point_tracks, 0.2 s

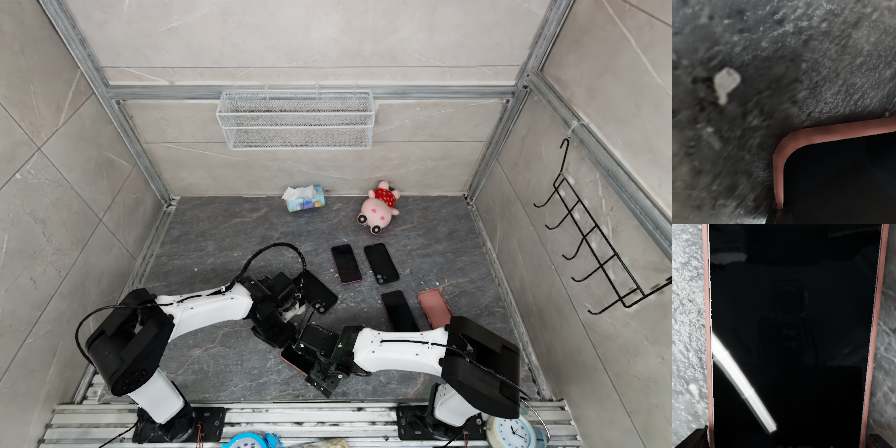R -25 370 813, -22 52 83, 53 -65 55, 72. L -141 323 859, 21 73 65, 82 24 -53, 1. Camera 888, 0 -64 -77
0: (336.5, 361.3, 0.714)
1: (316.2, 385.8, 0.788)
2: (335.9, 353.4, 0.838)
10: (268.0, 320.3, 0.781)
11: (286.4, 345.5, 0.854)
12: (280.8, 342.2, 0.865)

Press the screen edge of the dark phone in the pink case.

0: (340.8, 365.6, 0.725)
1: (325.8, 390.4, 0.801)
2: (343.2, 359.9, 0.846)
10: (271.3, 325.3, 0.803)
11: (288.0, 349.3, 0.877)
12: (282.7, 345.9, 0.887)
